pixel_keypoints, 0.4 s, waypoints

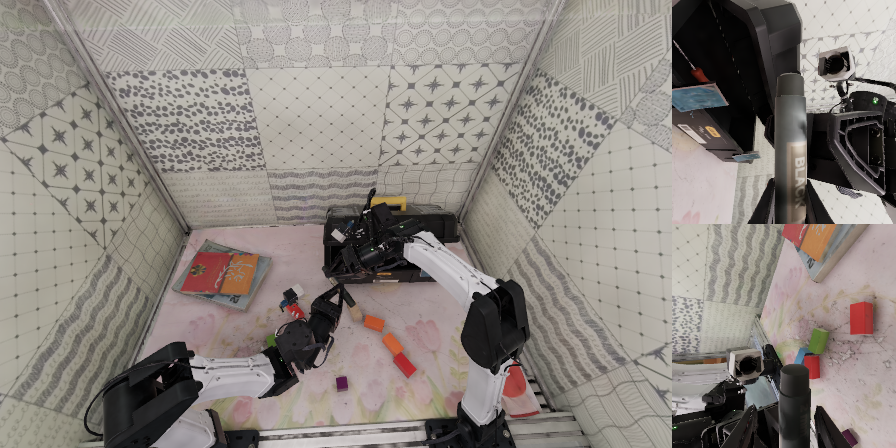R -7 130 726, -85 47 22, 40 31 86, 39. L 7 170 708, 45 -67 60, 6 -64 -77, 19. Camera 859, -1 -69 -72

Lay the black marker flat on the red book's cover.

R557523480510549504521553510 L475658501498594519497600497
